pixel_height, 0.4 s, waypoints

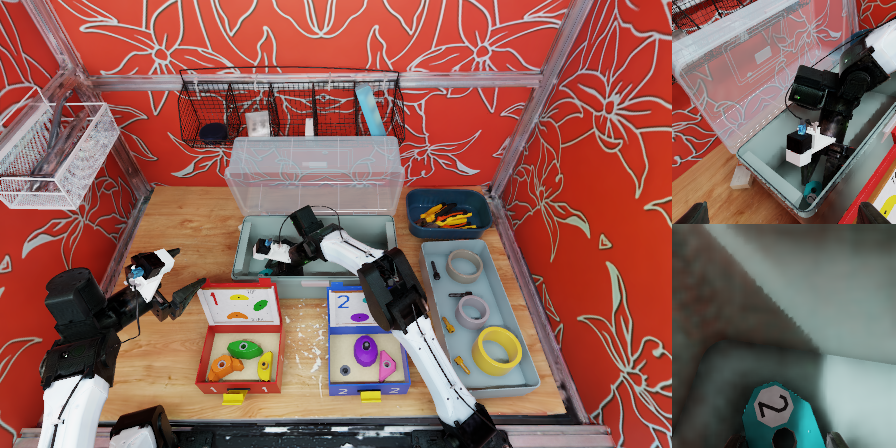R -187 848 544, -79 60 -10, -15 -4 99, 37. L -295 597 394, 61 19 77, 70 33 -63, 77. Camera 877, -1 76 64, 100 1 0

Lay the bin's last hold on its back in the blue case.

R271275025498501498485 L201252309536512493498
